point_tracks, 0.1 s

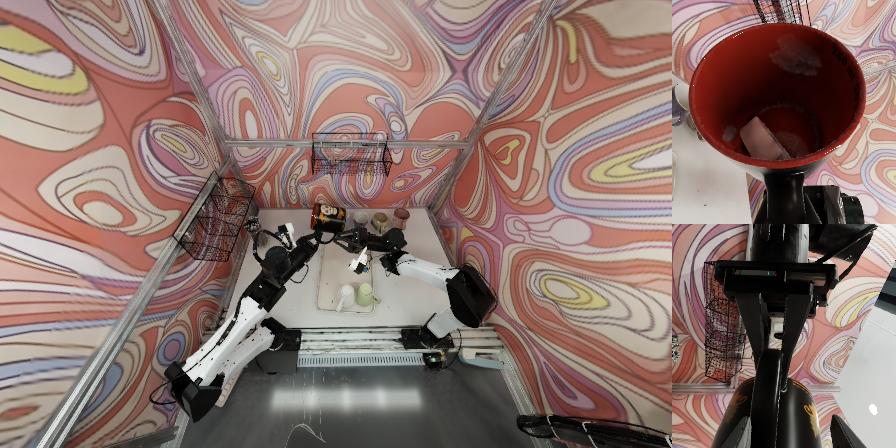R 8 51 659, -97 -14 -20, 24 -43 -87, 47. L -61 40 661, 58 -62 53, 29 -45 -85, 16. Camera 903, 1 -63 -77
0: (370.4, 242.7, 0.683)
1: (336.1, 241.8, 0.689)
2: (340.9, 234.9, 0.630)
10: (295.0, 260.0, 0.597)
11: (319.8, 233.3, 0.645)
12: (317.6, 237.4, 0.676)

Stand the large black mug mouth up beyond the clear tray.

0: (376.2, 245.8, 0.680)
1: (340.6, 247.5, 0.708)
2: (347.8, 235.8, 0.616)
10: (290.4, 256.0, 0.618)
11: (313.6, 231.8, 0.680)
12: (312.0, 234.0, 0.696)
